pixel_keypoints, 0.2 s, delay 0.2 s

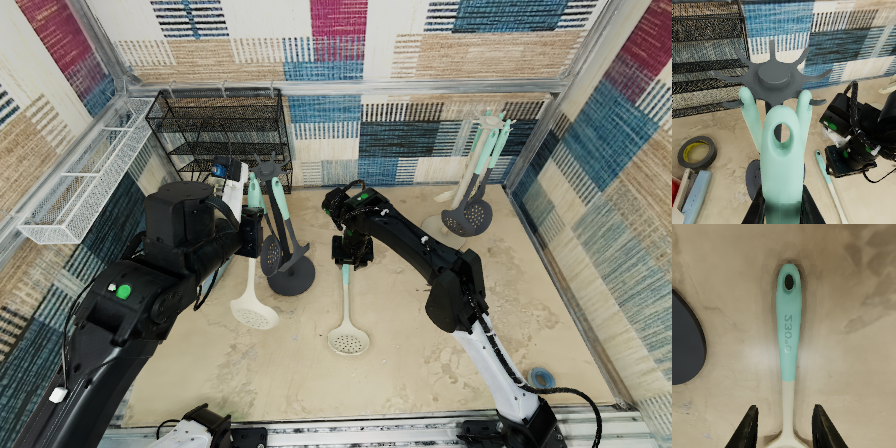R 32 111 830, -10 62 78, 99 7 7, 34. L -145 -19 543, 23 -40 89, 97 17 -18, 20. Camera 795, -1 -63 -78

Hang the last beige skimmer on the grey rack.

R519523501502560503525562502 L379531513422486513412482506
